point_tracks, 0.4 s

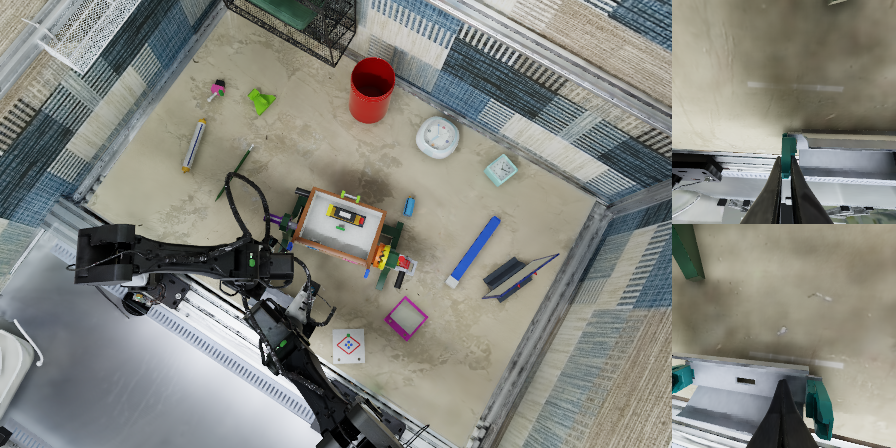R -103 214 1147, -1 -17 99, 87 48 9, 0. L -212 151 1140, -15 38 91, 87 48 -6, 8. Camera 1189, 0 -18 -98
0: (288.4, 333.4, 1.029)
1: (289.2, 311.6, 1.146)
2: (296.6, 315.4, 1.148)
10: (245.9, 273.0, 1.031)
11: (251.9, 290.5, 1.139)
12: (241.6, 284.7, 1.141)

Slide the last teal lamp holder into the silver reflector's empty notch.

0: (288.7, 333.9, 1.030)
1: (289.4, 312.5, 1.148)
2: (296.7, 316.3, 1.150)
10: (247.5, 274.1, 1.030)
11: (252.3, 291.3, 1.138)
12: (245.1, 287.2, 1.140)
